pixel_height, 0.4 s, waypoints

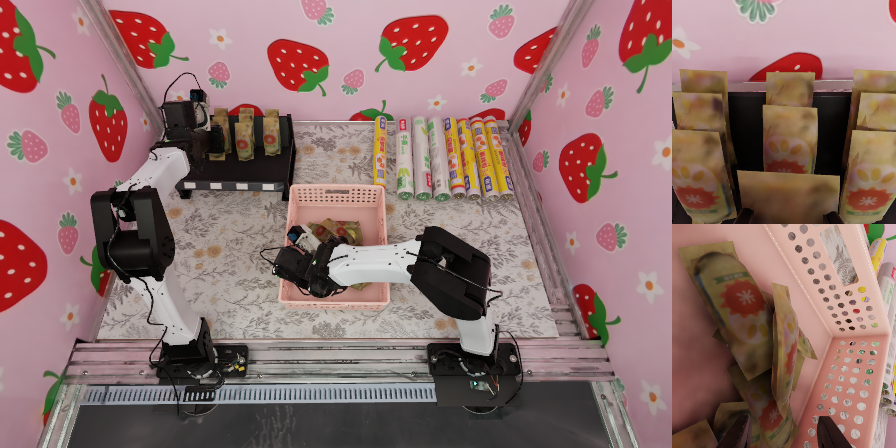R -3 810 421, 19 60 77, 56 -71 42, 41. L -335 716 709, 1 59 81, 100 2 -3, 32. Camera 889, -1 86 51, 100 1 0

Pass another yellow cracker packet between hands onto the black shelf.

R340245073499500500499 L214134168499500499498
